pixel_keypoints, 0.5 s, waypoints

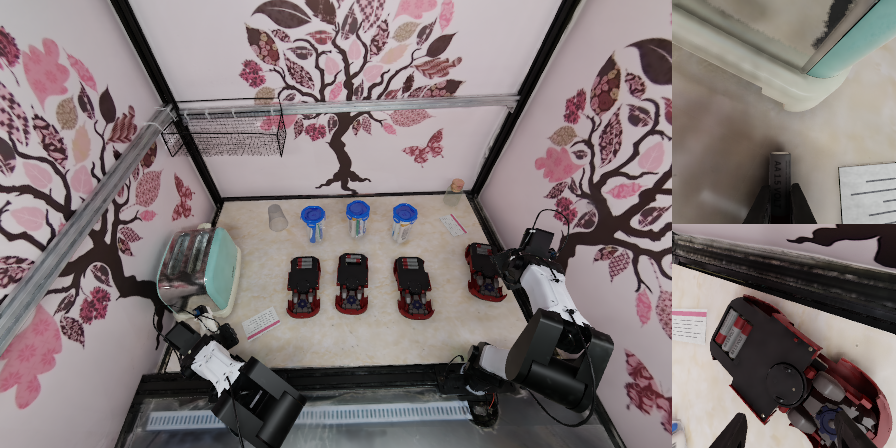R 513 137 827, 28 15 95, 37 90 -25, 55. L -337 339 833, -9 10 99, 84 -52 13, 14. Camera 860, -3 -65 -76

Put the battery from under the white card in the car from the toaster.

R681567500659548501674586499 L370686448389659455383664458
